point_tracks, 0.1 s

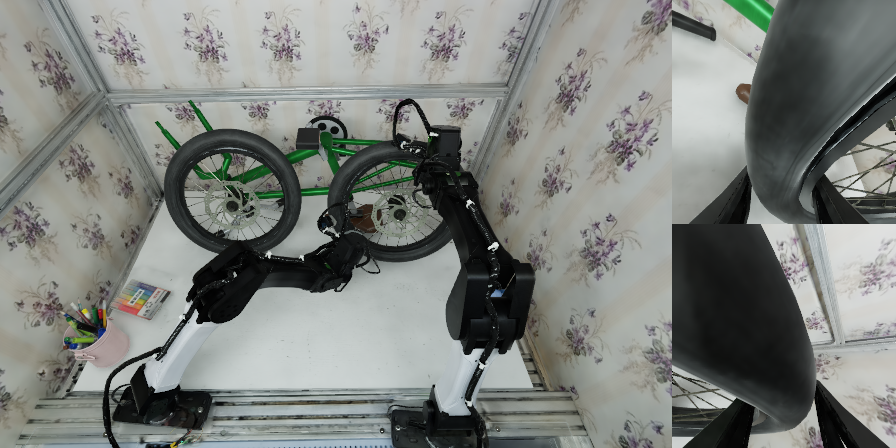R 250 -170 838, 22 -40 89, 47 -75 -46, 59. L 40 37 974, 15 -45 88, 78 -49 -38, 55. Camera 840, 0 -67 -74
0: (437.1, 169.1, 0.731)
1: (425.2, 169.9, 0.856)
2: (444.1, 143.5, 0.820)
10: (344.3, 258.5, 0.869)
11: (359.9, 230.3, 0.960)
12: (339.5, 242.4, 0.989)

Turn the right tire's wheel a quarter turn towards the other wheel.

0: (436.7, 168.1, 0.745)
1: (429.6, 166.9, 0.863)
2: (438.3, 154.4, 0.848)
10: (343.8, 257.8, 0.870)
11: (354.4, 236.5, 0.974)
12: (344.6, 242.1, 0.986)
